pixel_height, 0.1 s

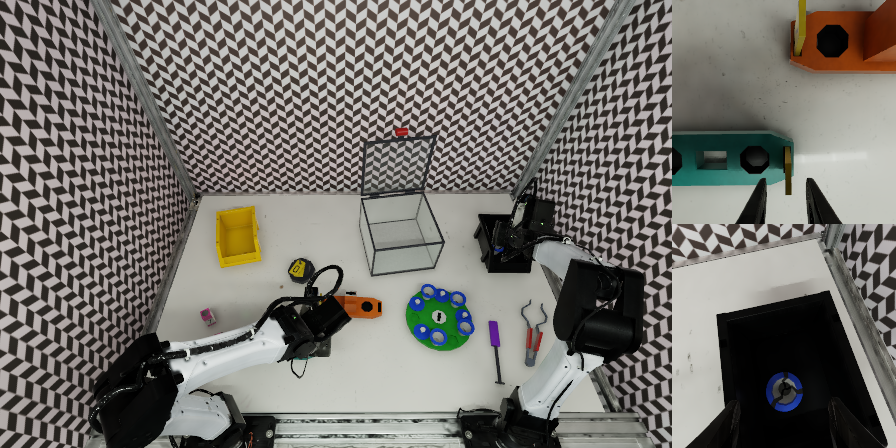R 481 777 593, 16 72 68, 97 0 -23, 59. L -68 811 305, 1 93 37, 100 1 -5, 28. Camera 886, -1 77 63, 100 1 0

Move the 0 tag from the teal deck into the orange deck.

R508234109500500500501 L312341062499499501499
